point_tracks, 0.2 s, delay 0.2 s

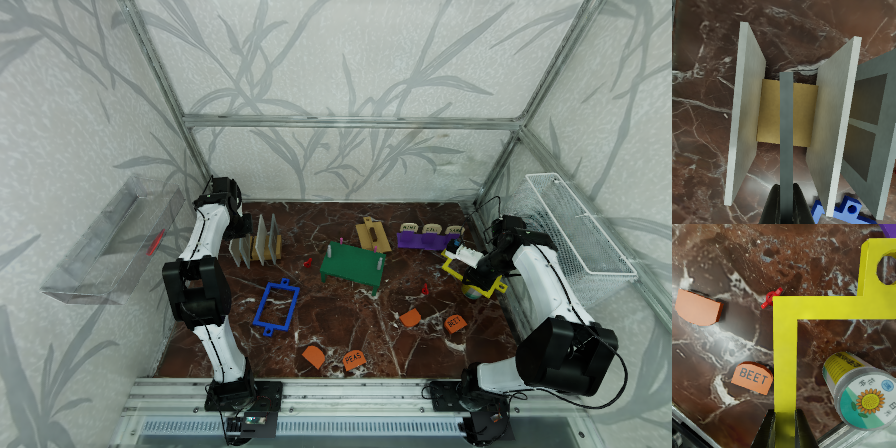R 386 164 802, -18 50 85, 67 -57 48, 12. L -314 32 910, -7 34 94, 98 -14 12, 6. Camera 886, 1 -64 -77
0: (495.0, 264.6, 0.700)
1: (464.9, 283.4, 0.794)
2: (469.8, 276.1, 0.810)
10: (231.4, 221.3, 0.797)
11: (245.8, 233.1, 0.911)
12: (237.8, 234.3, 0.908)

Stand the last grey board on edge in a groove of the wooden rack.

0: (495.0, 264.6, 0.700)
1: (465.9, 282.0, 0.797)
2: (468.9, 277.4, 0.807)
10: (231.0, 209.5, 0.821)
11: (245.4, 222.7, 0.935)
12: (239.5, 223.0, 0.934)
